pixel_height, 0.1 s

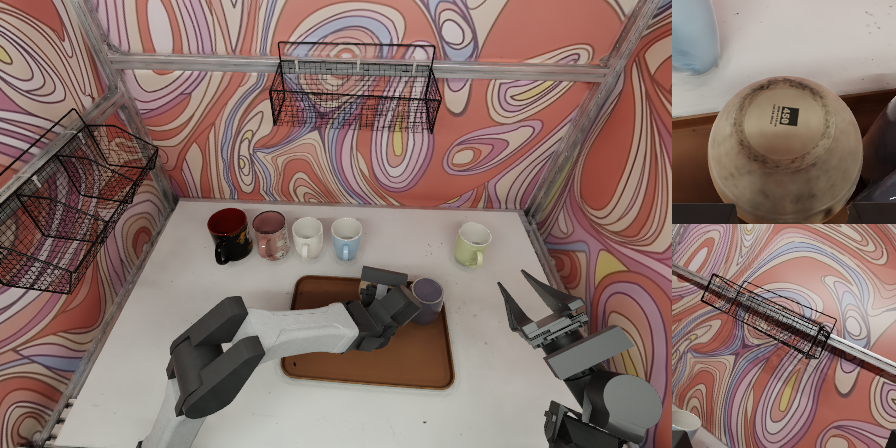R 293 493 336, -43 -32 85, 85 -45 26, 40. L 88 754 417, 15 63 76, 98 3 -22, 15. Camera 790, 0 72 69, 100 1 0

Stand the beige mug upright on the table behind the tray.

R509272308497496523501 L373306085505505497485
